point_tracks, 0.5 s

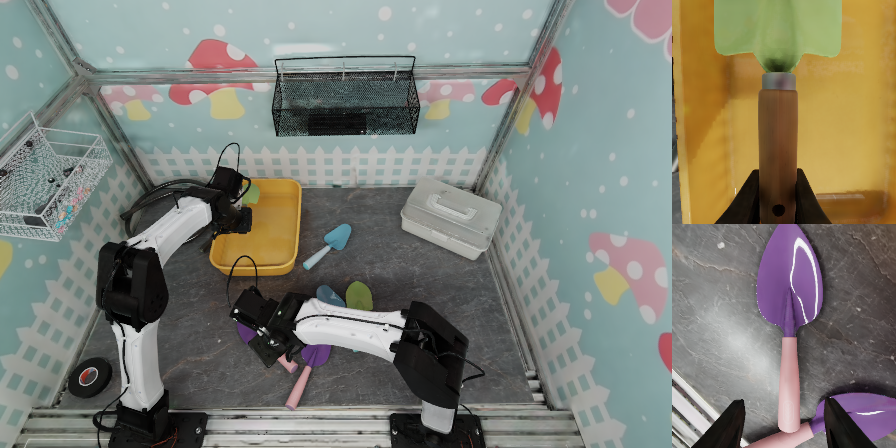R -145 275 797, -27 46 84, 67 -54 51, 56. L -274 9 998, 2 25 97, 100 -1 -2, 22. Camera 887, 0 -62 -78
0: (279.9, 333.9, 0.695)
1: (260.0, 356.1, 0.777)
2: (285.1, 332.5, 0.816)
10: (227.1, 215.8, 0.882)
11: (248.0, 227.2, 0.998)
12: (233.5, 227.3, 0.999)

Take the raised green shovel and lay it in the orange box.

0: (277.4, 337.3, 0.704)
1: (263.4, 360.0, 0.790)
2: (288.1, 335.5, 0.825)
10: (227.8, 215.4, 0.886)
11: (244.0, 227.6, 1.002)
12: (237.1, 227.5, 1.002)
